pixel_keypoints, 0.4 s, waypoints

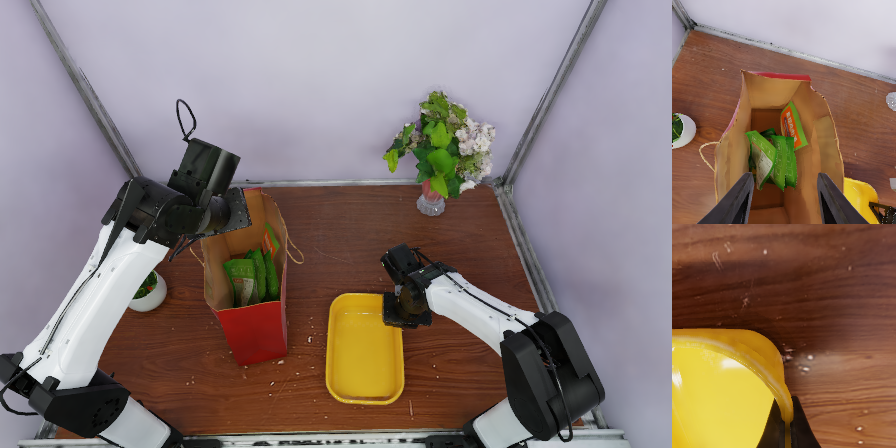R 143 221 881, -8 50 86, 99 10 4, 6. L -198 -19 705, 0 -2 100, 97 -26 -1, 51. Camera 886, -1 -62 -78

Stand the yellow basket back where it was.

R566601514549630508556628511 L372485500413478500373493500
